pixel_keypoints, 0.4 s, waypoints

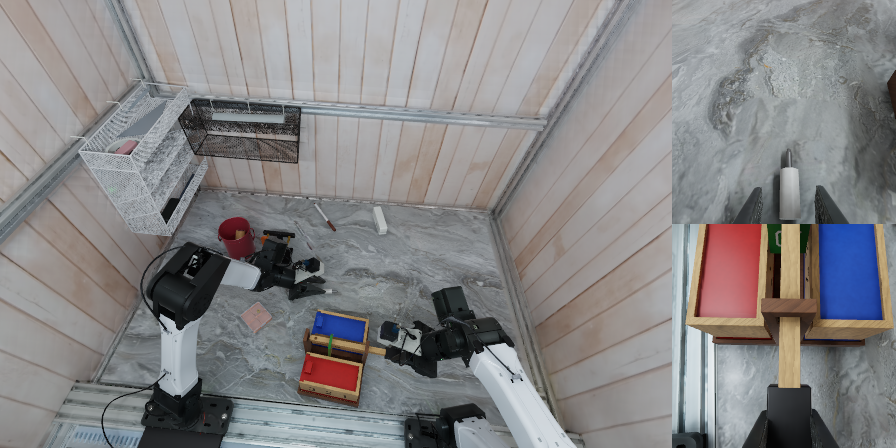R 139 298 725, -60 43 68, 19 -74 64, 23. L -44 186 942, 88 29 38, 1 78 -63, 33. Camera 880, 2 -64 -77

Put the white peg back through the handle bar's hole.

R603680499559704504561684495 L449585522485608525486589519
